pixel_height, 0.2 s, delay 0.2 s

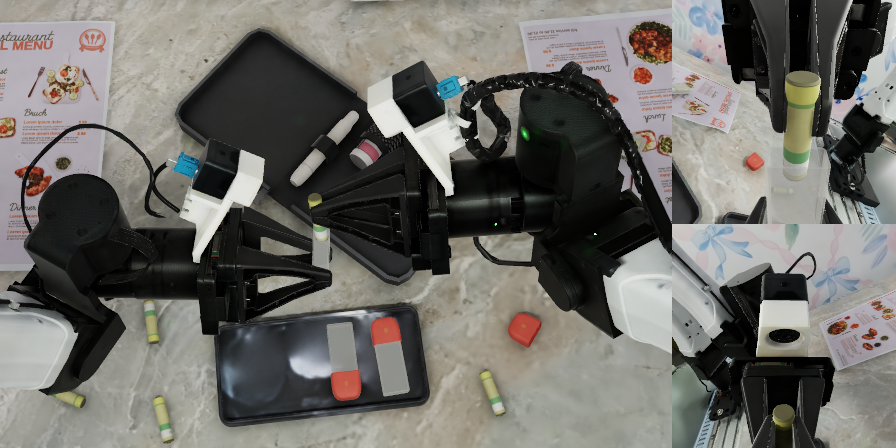R -2 627 256, -99 12 -3, 3 44 90, 9. L -15 682 227, 100 2 -1, 0 -47 -88, 25. Camera 850, 0 93 36, 100 0 0

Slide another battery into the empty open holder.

R342225206497504513491 L322262170505499498475
